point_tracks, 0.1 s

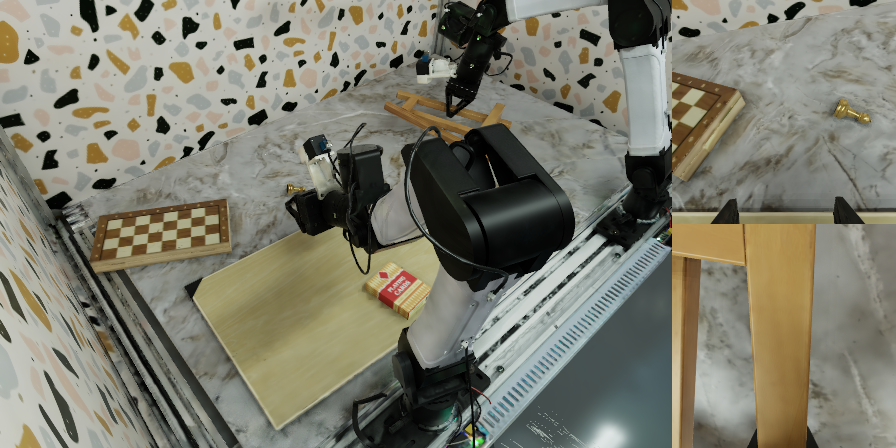R 271 -268 1091, -21 65 73, 36 -65 68, 18. L -57 -39 814, -61 -15 78, 77 -33 54, 49. Camera 637, 0 -72 -70
0: (473.4, 64.1, 1.003)
1: (449.9, 114.0, 1.078)
2: (452.9, 106.2, 1.104)
10: (346.1, 210.3, 0.720)
11: (318.8, 195.6, 0.832)
12: (286.9, 207.6, 0.795)

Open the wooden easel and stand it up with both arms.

0: (474.7, 39.7, 0.977)
1: (441.8, 87.7, 1.051)
2: (444.7, 85.4, 1.066)
10: (371.2, 176.4, 0.727)
11: (336.9, 167.0, 0.836)
12: (306.9, 171.1, 0.793)
